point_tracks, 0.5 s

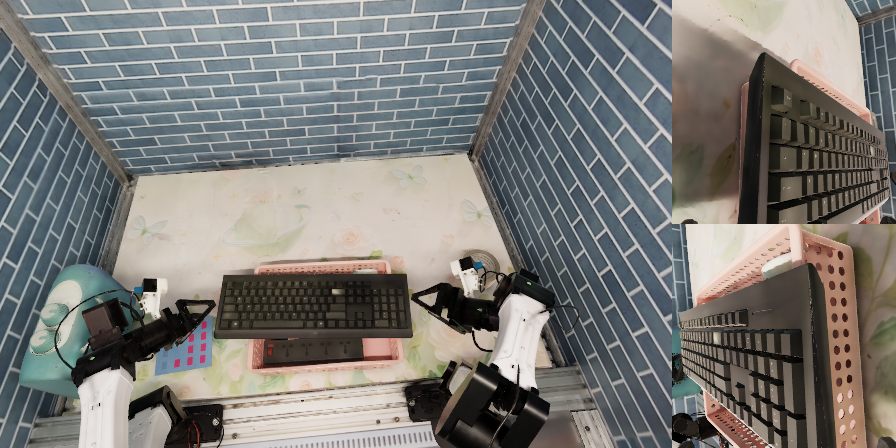R 197 177 797, -74 0 67, 58 49 65, 82. L -292 194 802, 65 -28 71, 53 -50 -68, 81. Camera 904, -1 -57 -82
0: (481.9, 313.9, 0.717)
1: (416.0, 296.6, 0.764)
2: (435.8, 312.7, 0.830)
10: (147.7, 339.5, 0.717)
11: (210.1, 304.2, 0.767)
12: (196.9, 319.5, 0.837)

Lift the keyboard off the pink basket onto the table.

0: (467.4, 313.6, 0.769)
1: (406.5, 295.7, 0.804)
2: (421.6, 310.9, 0.876)
10: (167.1, 331.6, 0.763)
11: (224.0, 297.3, 0.806)
12: (213.5, 312.8, 0.879)
